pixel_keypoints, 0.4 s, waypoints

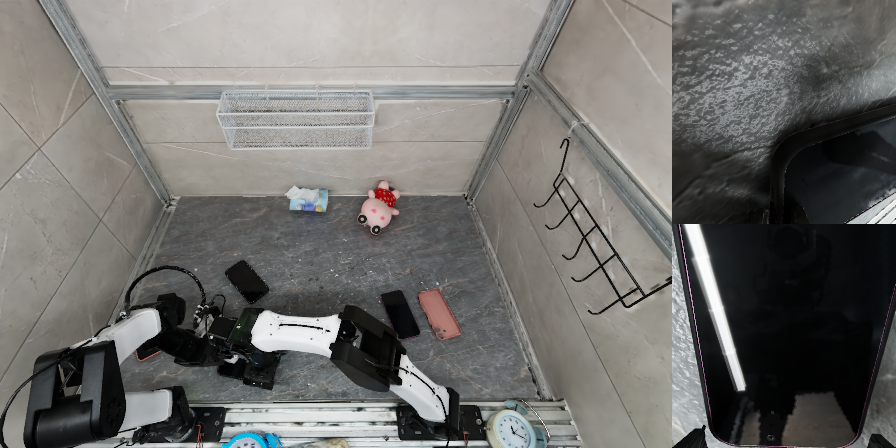R -168 365 813, 1 64 77, 17 -76 63, 74. L -309 359 834, 50 61 61, 85 -23 -48, 13. Camera 888, 0 -64 -77

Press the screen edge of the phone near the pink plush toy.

R426690500430740504440687497 L347682512384709516378709511
